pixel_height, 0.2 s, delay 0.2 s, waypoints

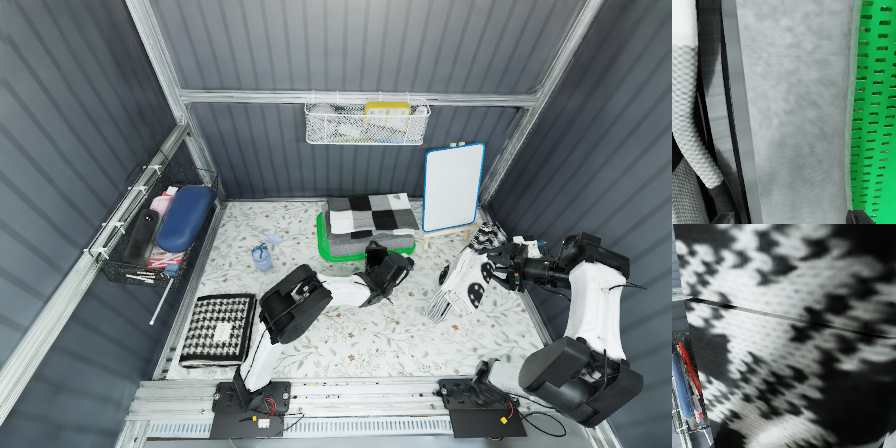R 389 593 385, -68 50 54, 38 87 -33, 50. L 129 748 529, -2 34 94, 0 94 -34, 48. Camera 864, 1 76 65, 100 -1 0

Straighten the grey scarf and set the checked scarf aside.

R485262271500499499490 L367251116522490500540
